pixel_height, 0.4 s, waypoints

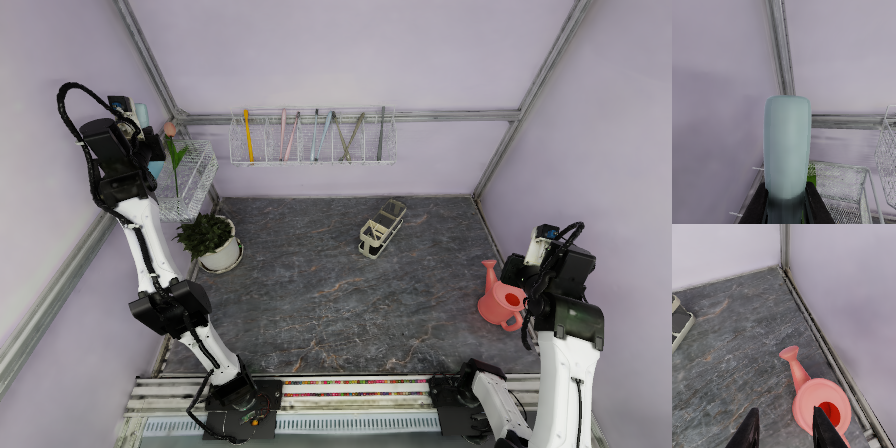R 443 583 350, 28 58 76, 94 0 -35, 35. L -480 386 611, -27 8 96, 95 15 25, 23. Camera 884, 0 78 63, 100 0 0

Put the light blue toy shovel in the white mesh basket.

R518263301500500500501 L156152431474499503477
